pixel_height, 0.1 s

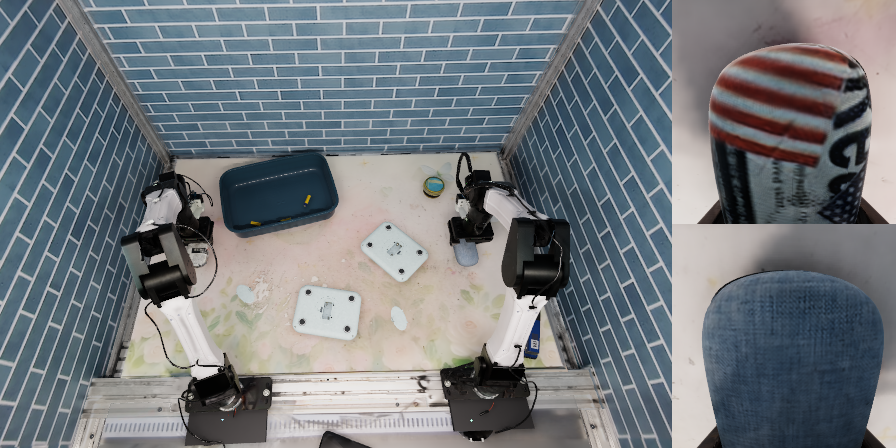R 360 955 508, 0 100 0, 100 0 4, 59. L -413 948 507, 0 100 1, 100 0 4, 60. Camera 980, -1 86 51, 100 1 0

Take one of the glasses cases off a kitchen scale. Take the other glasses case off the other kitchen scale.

R463242025500500500496 L200244024500501501495
